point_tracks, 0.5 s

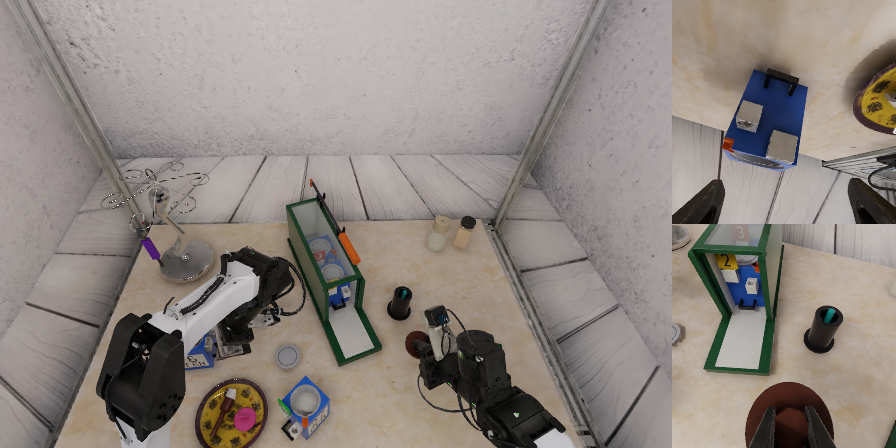R 178 245 742, -36 -18 92, 91 -29 30, 20. L -258 244 781, -59 59 55, 36 80 -48, 85. Camera 863, 2 -69 -72
0: (461.4, 375.2, 0.632)
1: (413.6, 346.4, 0.736)
2: (429.9, 338.9, 0.748)
10: (242.2, 311.0, 0.715)
11: (222.4, 359.8, 0.756)
12: (212.8, 313.8, 0.806)

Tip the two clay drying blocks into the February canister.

0: (461.4, 375.2, 0.632)
1: (417.8, 344.5, 0.739)
2: (425.8, 340.8, 0.745)
10: (248.1, 305.9, 0.737)
11: (214.0, 349.5, 0.769)
12: (218.8, 299.7, 0.833)
